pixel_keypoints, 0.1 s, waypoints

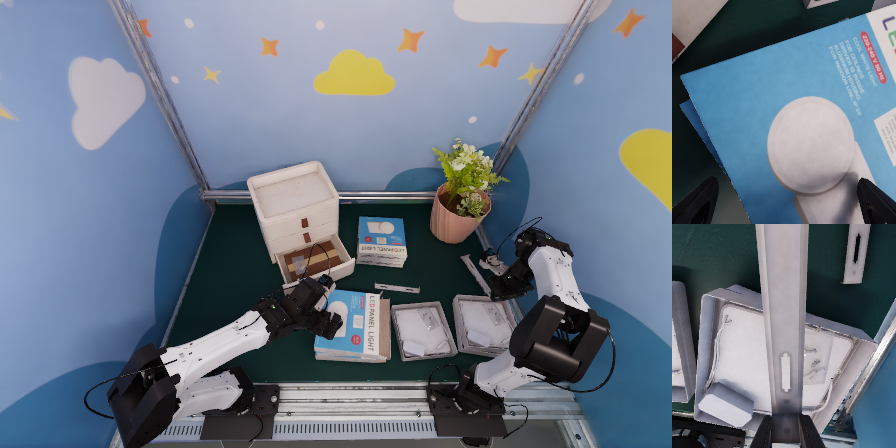R 479 218 818, -1 66 75, 97 -17 17, 18. L -27 270 803, 47 28 84, 81 24 -53, 92. Camera 897, 1 -65 -76

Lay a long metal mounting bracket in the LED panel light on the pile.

R696610459671641464675636465 L465644512502661514469634512
